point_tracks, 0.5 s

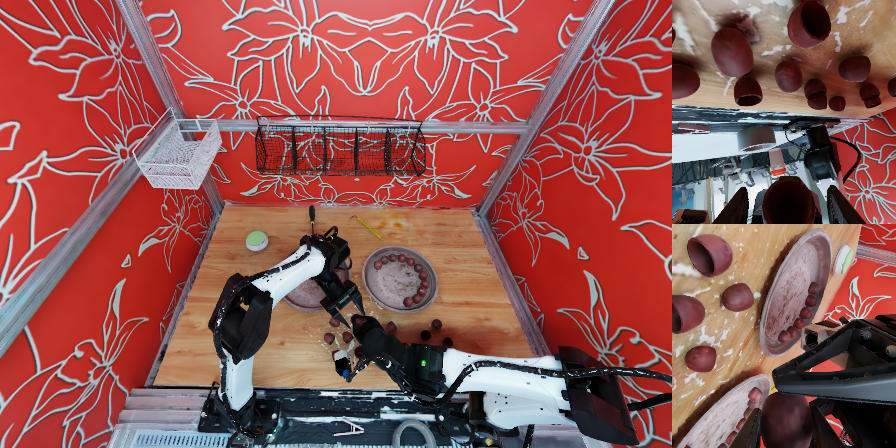R 61 266 735, -42 -22 88, -48 -77 -42, 29. L 51 258 747, 54 82 20, 78 -58 24, 51. Camera 861, 1 -66 -75
0: (384.1, 350.2, 0.630)
1: (362.3, 327.8, 0.745)
2: (354.4, 316.7, 0.725)
10: (330.6, 284.1, 0.723)
11: (364.2, 309.3, 0.756)
12: (344.4, 326.4, 0.739)

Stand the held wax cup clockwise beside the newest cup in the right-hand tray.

0: (391.9, 350.5, 0.612)
1: (367.5, 328.5, 0.727)
2: (361.2, 317.5, 0.710)
10: (326.9, 280.0, 0.738)
11: (359.8, 303.9, 0.775)
12: (340.8, 321.5, 0.754)
